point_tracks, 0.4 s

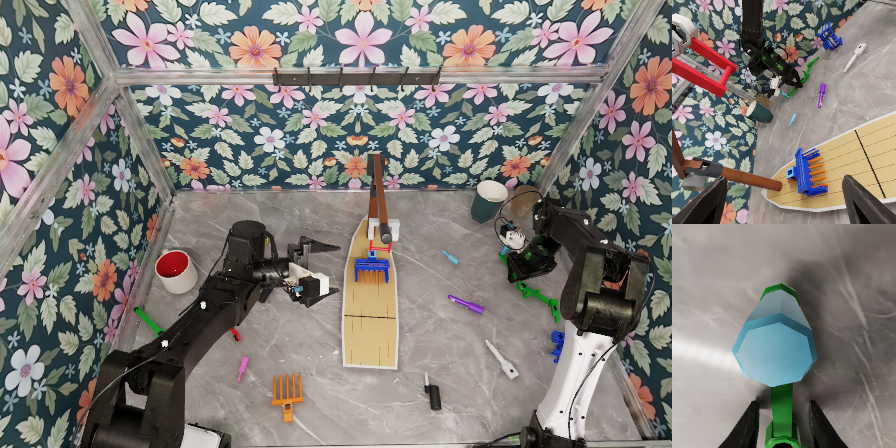R 477 138 1024, -4 59 81, 95 -23 21, 36. L -6 92 787, 95 -1 31, -4 99 16, 84. Camera 900, 0 -63 -78
0: (538.9, 252.3, 0.927)
1: (508.8, 279.2, 1.018)
2: (527.0, 273.9, 1.029)
10: (273.3, 272.9, 0.751)
11: (332.0, 294.5, 0.795)
12: (333.8, 244.5, 0.779)

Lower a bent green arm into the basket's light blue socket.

0: (538.9, 252.2, 0.927)
1: (514.7, 277.5, 1.022)
2: (521.2, 275.6, 1.026)
10: (273.1, 272.8, 0.751)
11: (331.9, 294.6, 0.796)
12: (333.6, 244.0, 0.779)
